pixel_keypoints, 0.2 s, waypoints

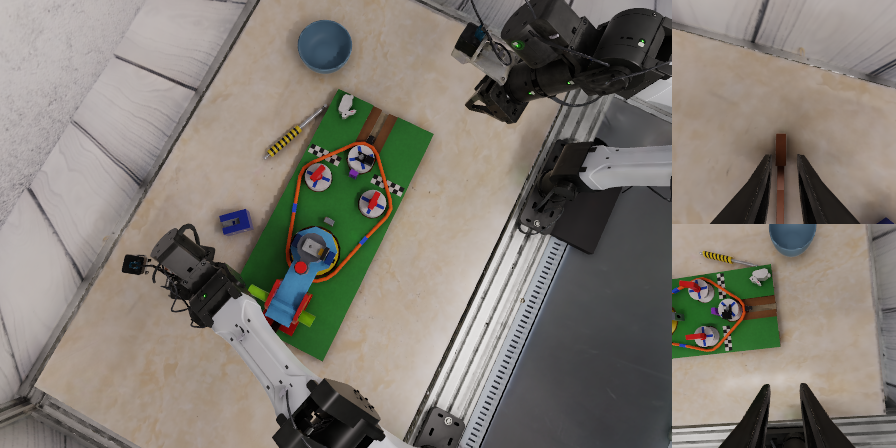R 240 -215 683, -37 -7 92, 55 -82 16, 32. L -314 86 801, -64 -2 77, 17 -98 11, 25. Camera 845, 0 -13 -99

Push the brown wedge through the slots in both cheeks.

R699283500634326501647294500 L363576526343551523339580524
